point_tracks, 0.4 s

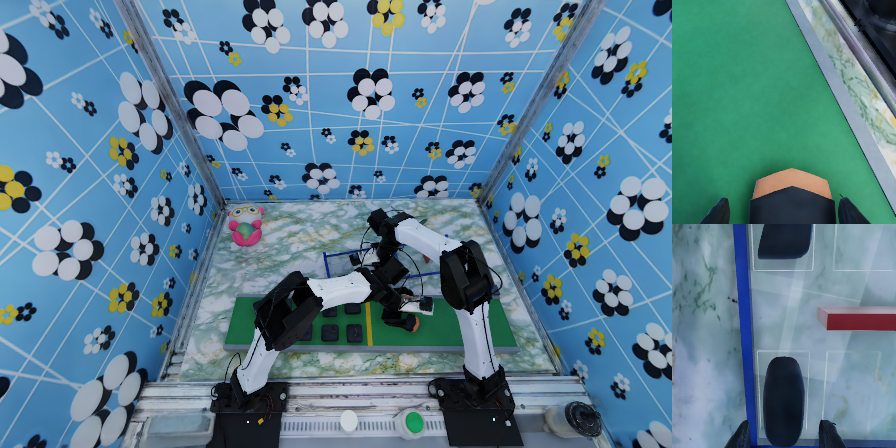R 146 158 964, -15 66 74, -19 -75 63, 39. L 226 284 826, 67 63 39, -35 73 -59, 63. Camera 893, -1 -63 -77
0: (387.1, 248.7, 0.875)
1: (379.8, 276.1, 0.945)
2: (375.0, 261.9, 0.982)
10: (387.1, 297.0, 0.780)
11: (408.3, 331.2, 0.802)
12: (413.4, 305.6, 0.851)

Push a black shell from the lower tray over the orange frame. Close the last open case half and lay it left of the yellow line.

0: (386.9, 251.8, 0.886)
1: (379.5, 278.5, 0.956)
2: (374.9, 264.6, 0.993)
10: (385.2, 300.1, 0.792)
11: (405.8, 334.0, 0.814)
12: (410.9, 308.8, 0.863)
